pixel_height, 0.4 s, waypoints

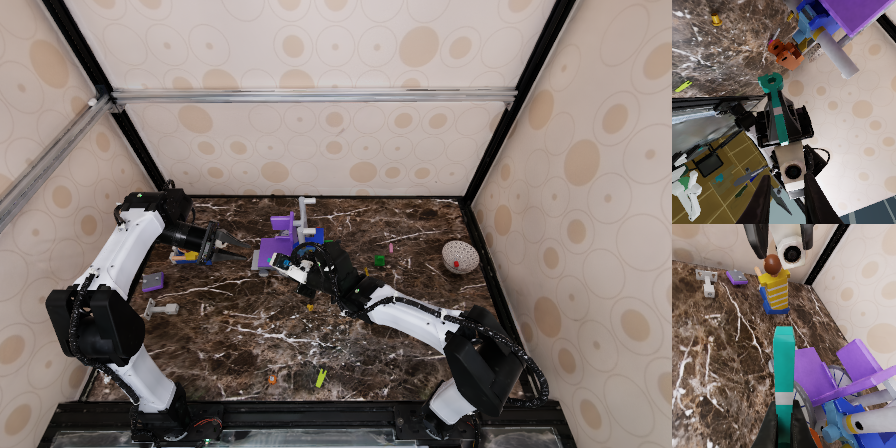R -118 681 417, -78 40 49, 33 -40 85, 10. L -215 610 418, 91 41 -3, 30 -59 75, 24. Camera 888, 1 77 64, 100 -1 0

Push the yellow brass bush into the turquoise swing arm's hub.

R284264228515487505494 L248255276485498494499
